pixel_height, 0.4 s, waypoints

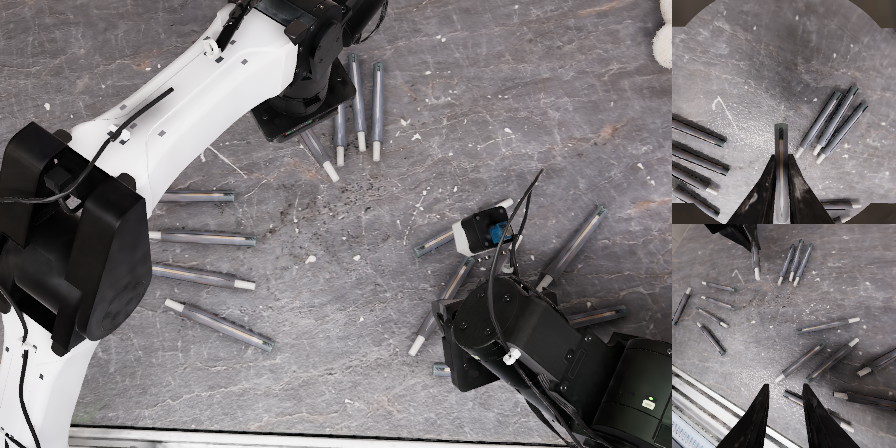R 118 712 168, -34 78 53, 93 17 33, 34. L -42 754 394, -7 98 19, 87 -4 49, 13. Camera 838, 0 94 33, 100 0 0

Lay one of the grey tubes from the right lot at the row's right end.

R509352084489419450501 L312075060503558506487
